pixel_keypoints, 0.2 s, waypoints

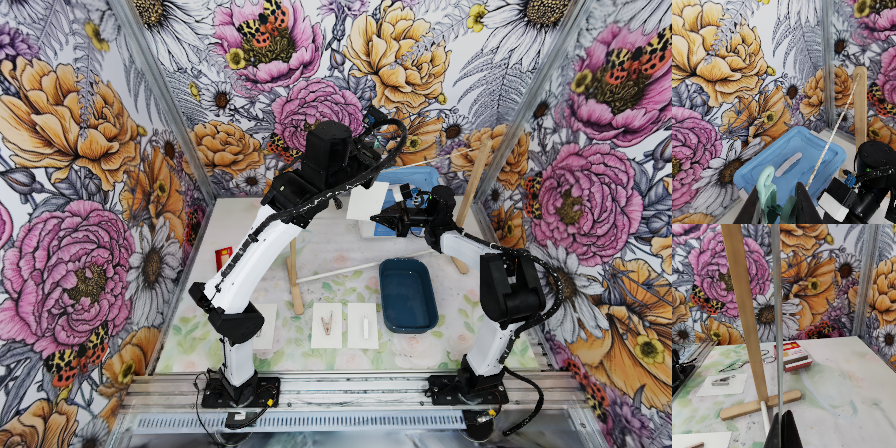R 112 -19 818, -100 0 2, 1 -73 68, 1. L 88 -162 617, 60 -50 63, 75 61 -24, 21. Camera 882, 0 -65 -76

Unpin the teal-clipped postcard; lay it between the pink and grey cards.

R580491502539493505538488498 L512423518547399522537388518
